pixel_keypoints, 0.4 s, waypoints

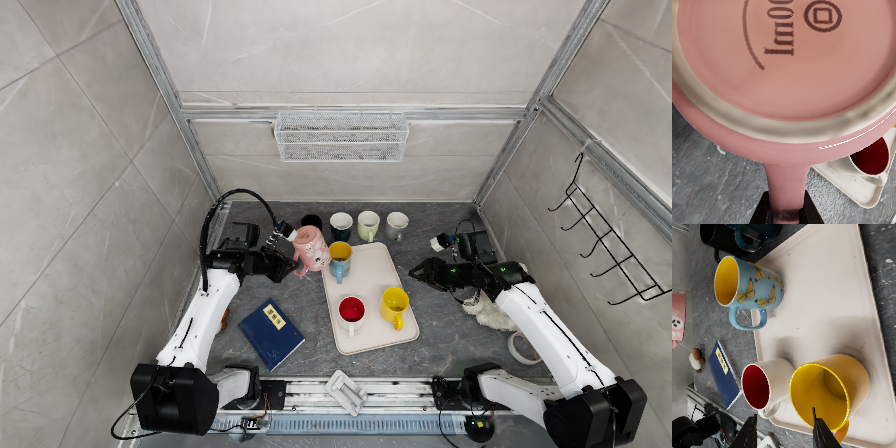R 230 144 763, -60 16 79, 76 42 49, 33. L -122 117 778, 60 14 78, 72 32 -61, 16. Camera 891, 0 -64 -77

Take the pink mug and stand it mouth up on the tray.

R625573497574558459582569483 L437560479477547476472545465
